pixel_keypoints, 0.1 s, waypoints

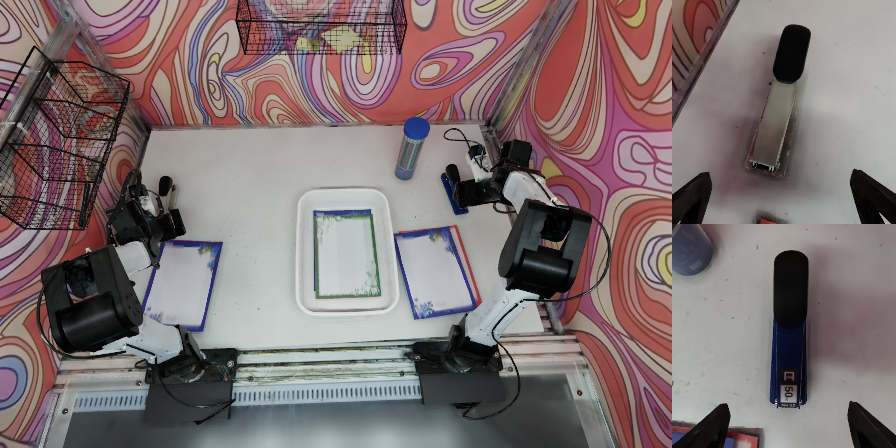R 363 -83 983, -12 1 99, 97 -19 12, 79. L -466 -12 955, -21 -33 92, 96 -23 13, 90. Camera 900, 1 -49 -87

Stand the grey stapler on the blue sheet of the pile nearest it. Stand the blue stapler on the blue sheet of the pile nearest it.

R653448510612461509649450509 L314515509344485508307498509
